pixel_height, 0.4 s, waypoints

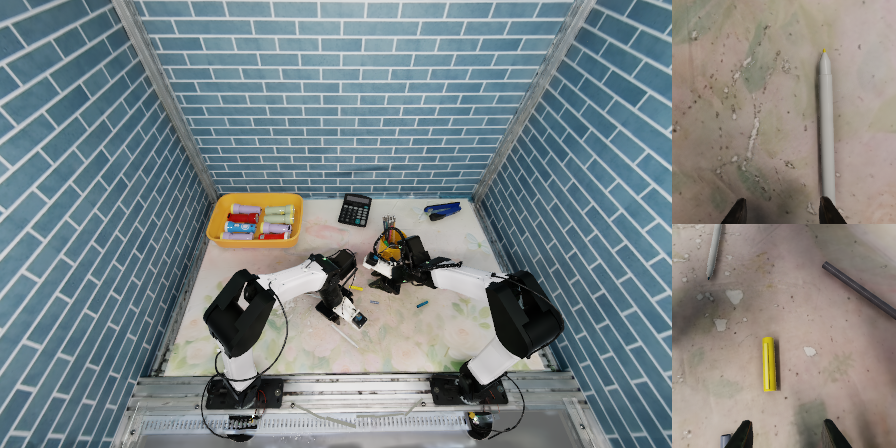R 127 817 437, -67 72 20, 28 -1 96, 39. L 22 838 322, 28 94 -18, -68 6 -73, 41. Camera 883, 0 77 64, 100 0 0

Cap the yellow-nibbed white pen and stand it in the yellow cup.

R367284055499494497501 L339326055482495491501
